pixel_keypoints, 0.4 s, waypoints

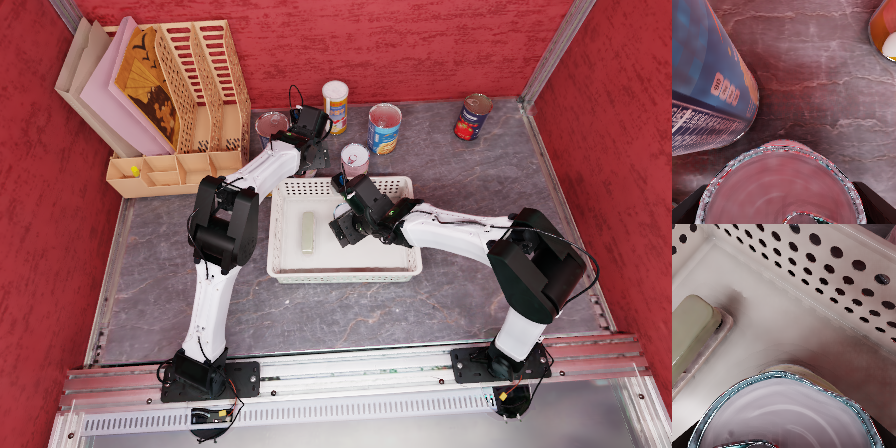R 30 -9 899, -34 -3 94, 80 -53 27, 74. L -90 -173 1000, -10 -11 99, 99 -15 8, 85. Camera 853, -1 -46 -89

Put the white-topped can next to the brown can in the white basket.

R533500517504509522524490511 L467399500487400500446407500
